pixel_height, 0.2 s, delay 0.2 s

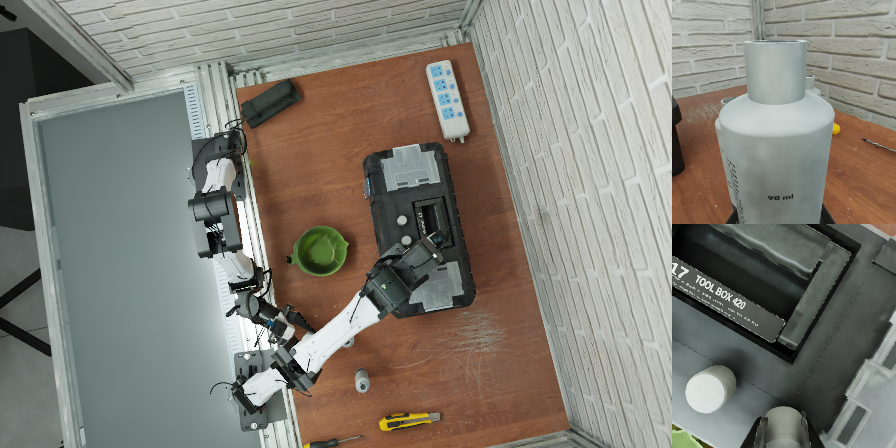R 165 1130 63, 31 91 26, 64 0 -77, 20. L -73 1213 -124, 88 1 -47, -47 0 -88, 34. Camera 1332, -1 99 13, 100 1 0

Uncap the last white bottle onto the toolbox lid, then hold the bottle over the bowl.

R409260203500499500480 L309339119500500500466
